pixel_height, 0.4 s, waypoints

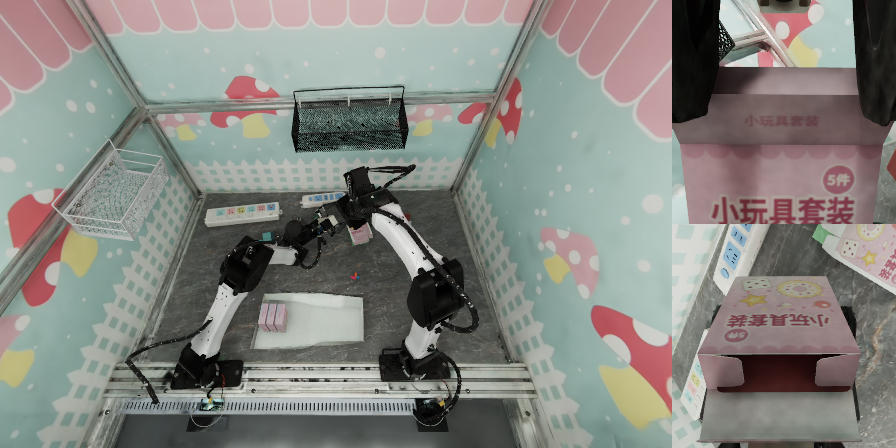R 12 694 565, -31 79 53, 53 60 -60, 36. L 11 748 622, 85 -34 40, 52 61 -60, 65. Camera 922, -2 80 60, 100 2 0

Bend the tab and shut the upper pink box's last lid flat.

R350208219512512488499 L344209182502501498496
